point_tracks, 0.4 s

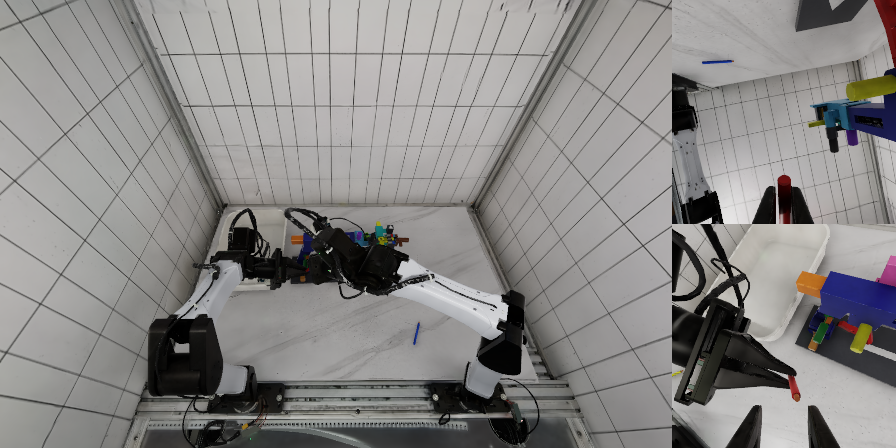R -53 100 710, -51 3 86, 84 -19 50, 27. L -93 136 786, 91 14 40, -8 -87 49, 6. Camera 893, 0 -65 -76
0: (339.7, 267.1, 0.606)
1: (307.7, 264.7, 0.698)
2: (323.6, 259.9, 0.721)
10: (261.4, 267.9, 0.738)
11: (303.5, 266.8, 0.792)
12: (303.7, 275.4, 0.780)

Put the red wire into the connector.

0: (340.4, 266.4, 0.602)
1: (307.4, 263.4, 0.692)
2: (323.3, 258.6, 0.716)
10: (256.8, 267.2, 0.735)
11: (299.9, 264.7, 0.785)
12: (300.3, 271.3, 0.775)
